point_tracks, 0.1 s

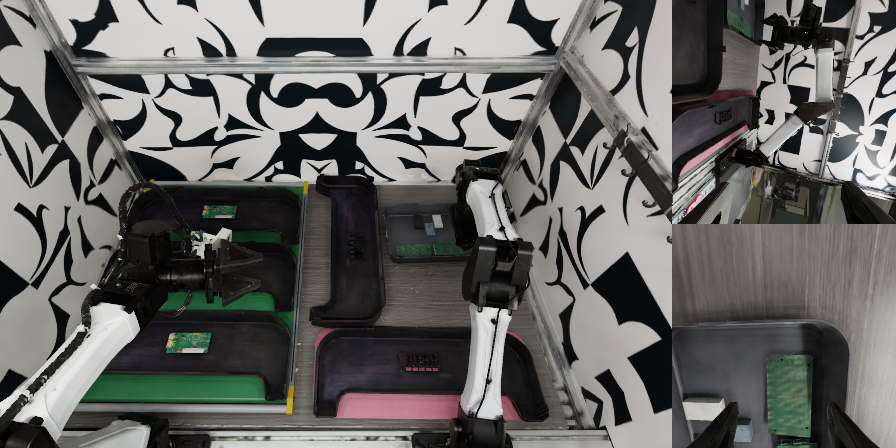R 349 33 1044, 20 53 82, 0 84 -55, 62. L -154 90 725, 96 -2 28, 18 -71 -68, 72. Camera 911, 1 -61 -79
0: (467.7, 211.4, 0.946)
1: (461.6, 223.6, 1.066)
2: (467.2, 249.3, 1.022)
10: (186.7, 275.4, 0.692)
11: (255.5, 255.8, 0.694)
12: (253.7, 286.3, 0.757)

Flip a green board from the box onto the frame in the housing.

0: (466.3, 213.0, 0.957)
1: (460.3, 226.4, 1.077)
2: (466.1, 251.5, 1.030)
10: (186.7, 275.4, 0.692)
11: (255.5, 255.8, 0.694)
12: (253.7, 286.3, 0.756)
